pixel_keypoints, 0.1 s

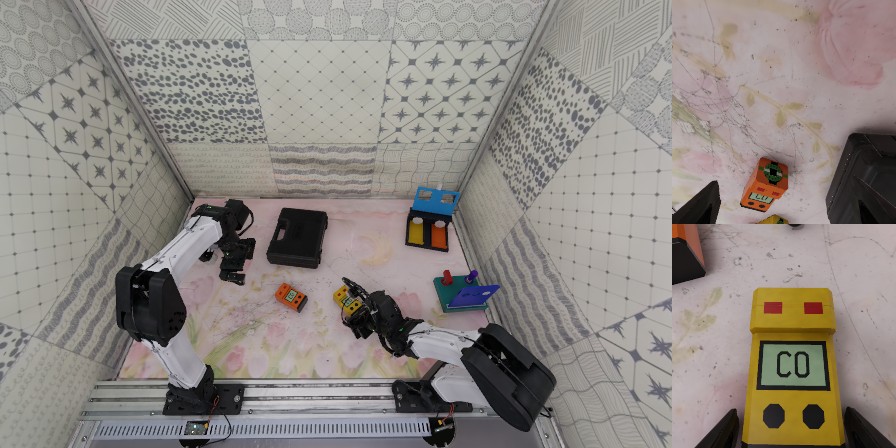R 67 280 878, -46 4 89, 76 -51 41, 75. L -283 140 857, 5 65 76, 7 -76 64, 92. Camera 878, 1 -63 -78

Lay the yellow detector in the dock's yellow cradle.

R540641507505639501528607506 L397534500414543503404594496
